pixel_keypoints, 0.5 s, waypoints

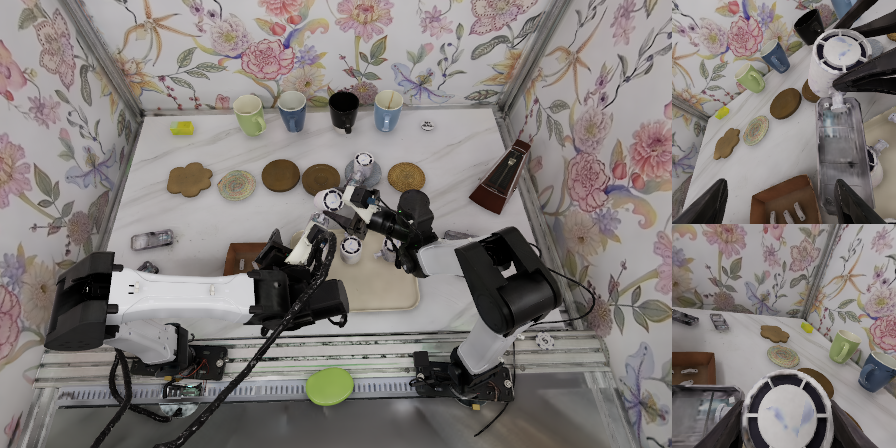R -4 -47 840, -91 -34 24, 39 -90 20, 55. L -91 37 779, -6 -64 76, 82 41 41, 69. Camera 878, 0 -50 -87

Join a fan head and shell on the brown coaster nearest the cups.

R526401605483419643487403641 L383533559412533571381486596
